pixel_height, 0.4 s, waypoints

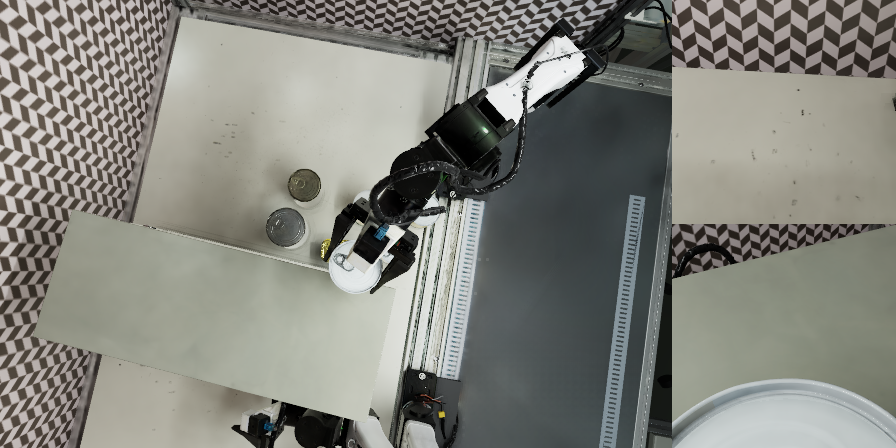R 20 626 -3, -55 35 -76, -81 1 59, 74. L -202 918 -280, -98 16 9, 10 0 100, 95. Camera 1038, -1 100 10, 100 1 0

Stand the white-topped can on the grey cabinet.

R351311407498503502459 L241403121
